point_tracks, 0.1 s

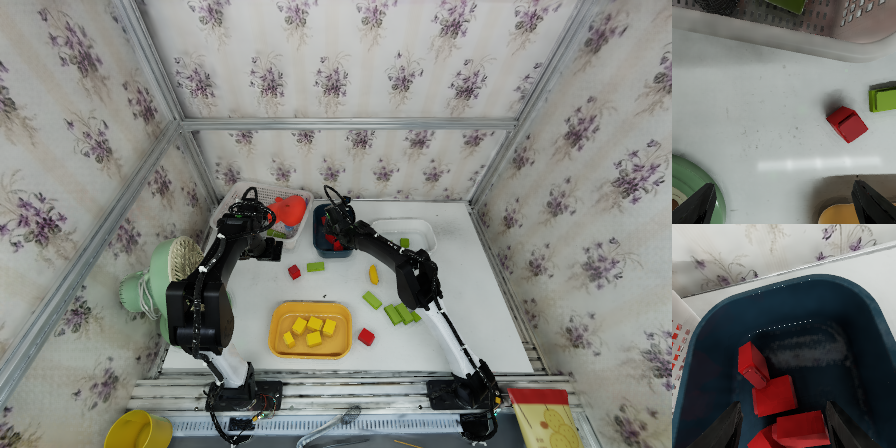R 1 0 1070, -15 -17 97, 96 20 19, 56. L -236 105 886, 0 43 91, 100 4 -2, 89. Camera 889, 1 -64 -77
0: (341.5, 229.7, 0.953)
1: (326.8, 222.0, 1.063)
2: (345.5, 225.9, 1.077)
10: (253.0, 243.1, 0.777)
11: (279.9, 257.2, 0.885)
12: (246.2, 255.8, 0.887)

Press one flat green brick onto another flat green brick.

0: (348.7, 227.3, 0.896)
1: (331.7, 221.9, 1.008)
2: (352.9, 229.2, 1.021)
10: (253.0, 243.0, 0.777)
11: (279.9, 257.2, 0.885)
12: (246.2, 255.8, 0.887)
